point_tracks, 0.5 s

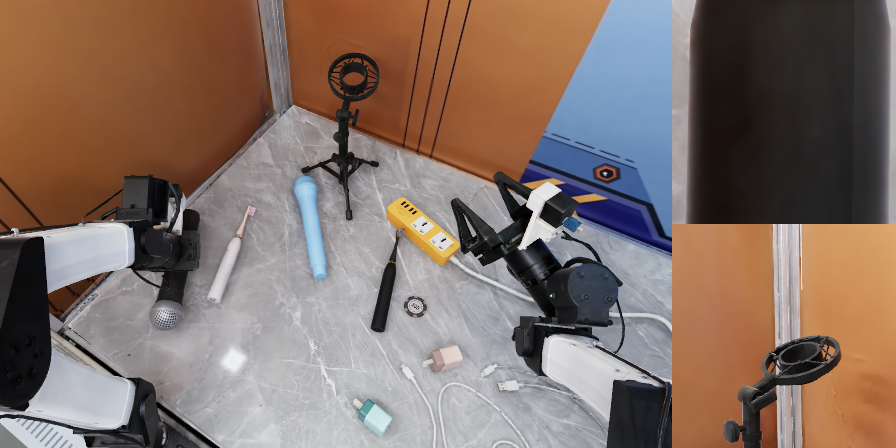R 211 -43 626, -53 -82 20, 82 -45 35, 85. L -283 56 799, -2 14 99, 100 -2 2, 39. Camera 709, 0 -59 -80
0: (532.8, 263.4, 0.602)
1: (454.9, 209.9, 0.608)
2: (505.9, 179.3, 0.645)
10: (158.5, 249.2, 0.681)
11: (199.8, 253.9, 0.800)
12: (168.0, 254.7, 0.799)

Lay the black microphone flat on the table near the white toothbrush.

0: (532.8, 263.4, 0.602)
1: (454.6, 210.1, 0.608)
2: (506.2, 179.1, 0.645)
10: (158.4, 254.9, 0.686)
11: (204.9, 260.8, 0.806)
12: (161.8, 261.8, 0.804)
